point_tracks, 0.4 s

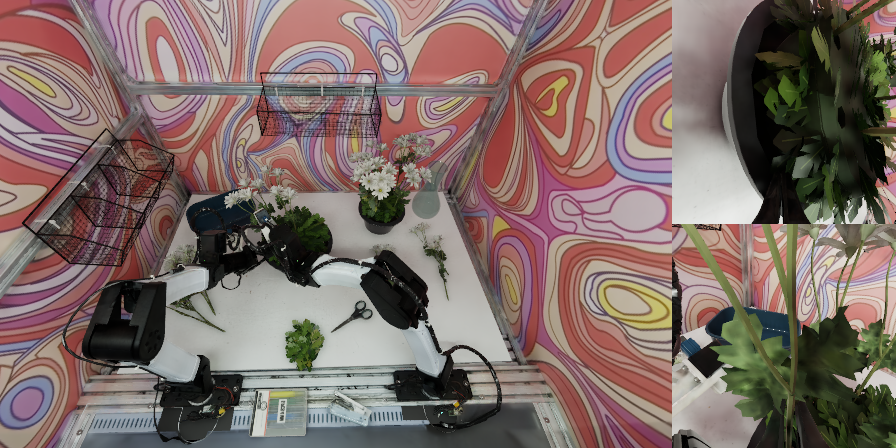R -215 12 858, -57 -48 67, 80 -53 29, 5. L -230 104 910, 62 -8 78, 68 -44 -59, 4. Camera 857, 1 -64 -77
0: (283.2, 248.9, 0.778)
1: (262.5, 230.0, 0.855)
2: (269.5, 225.6, 0.862)
10: (231.8, 262.9, 0.816)
11: (267.4, 254.4, 0.903)
12: (263.6, 257.2, 0.917)

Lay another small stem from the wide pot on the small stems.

0: (294.5, 259.6, 0.716)
1: (273.3, 238.2, 0.798)
2: (279.8, 234.0, 0.803)
10: (232.0, 267.1, 0.821)
11: (266.9, 260.5, 0.911)
12: (262.9, 263.5, 0.923)
